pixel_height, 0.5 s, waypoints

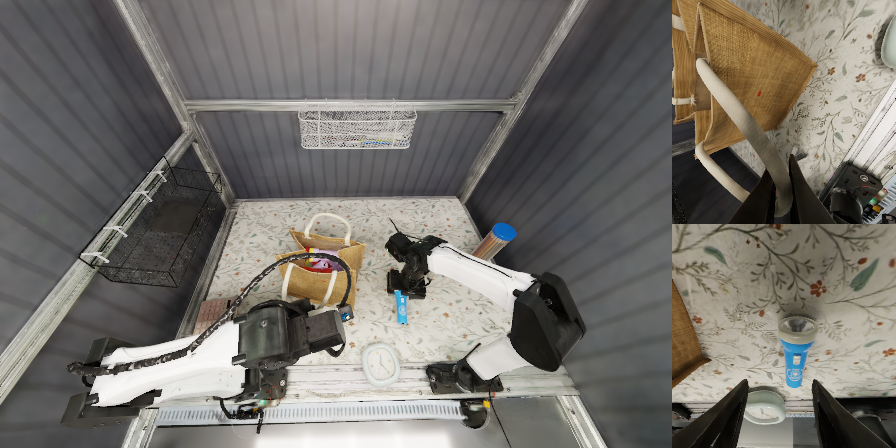R 207 709 278, -6 100 -8, 99 5 -15, 61. L -72 581 180, 8 82 56, 27 53 -81, 10. Camera 796, 0 78 63, 100 0 0

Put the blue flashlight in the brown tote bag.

R404300076491505495501 L309312216501500499490
